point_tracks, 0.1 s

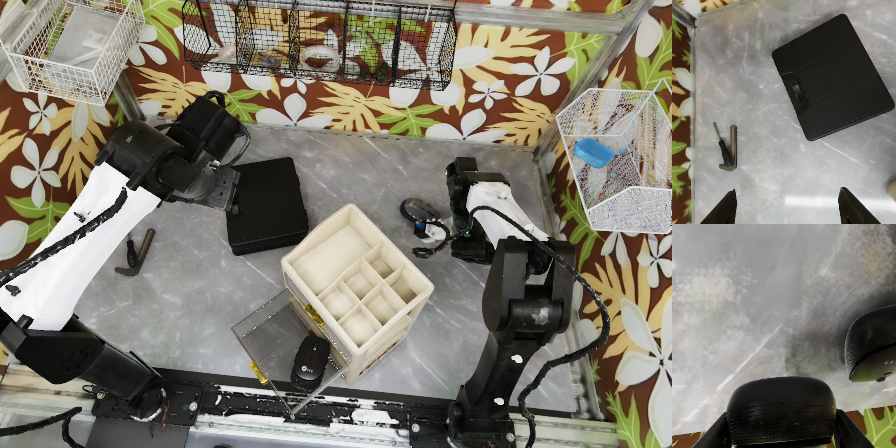R 305 52 933, 32 48 82, 22 -88 43, 59. L -224 -67 714, -15 -2 99, 95 26 15, 66. Camera 887, 3 -52 -86
0: (468.1, 221.4, 0.835)
1: (470.0, 263.4, 0.916)
2: (472.8, 231.7, 0.950)
10: (192.6, 179.1, 0.596)
11: (230.8, 192.1, 0.721)
12: (181.1, 178.6, 0.708)

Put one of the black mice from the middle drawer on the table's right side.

0: (468.3, 225.9, 0.860)
1: (471.7, 259.5, 0.947)
2: (473.8, 244.4, 0.964)
10: (192.7, 179.1, 0.596)
11: (231.0, 192.3, 0.721)
12: (180.9, 178.6, 0.708)
